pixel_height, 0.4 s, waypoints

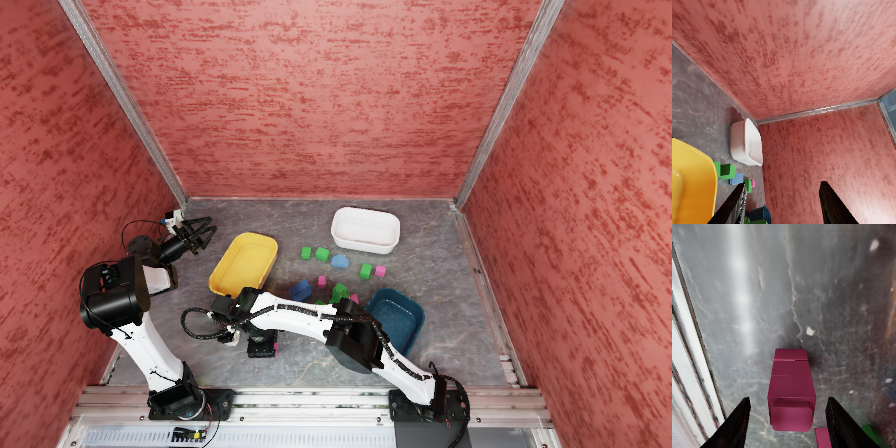R -182 842 253, 2 100 -2, -4 2 100, 55. L -382 702 563, 73 -7 68, 6 -99 -16, 51. Camera 906, 0 78 63, 100 0 0

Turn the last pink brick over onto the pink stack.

R281323126500514501501 L210225204500500500500
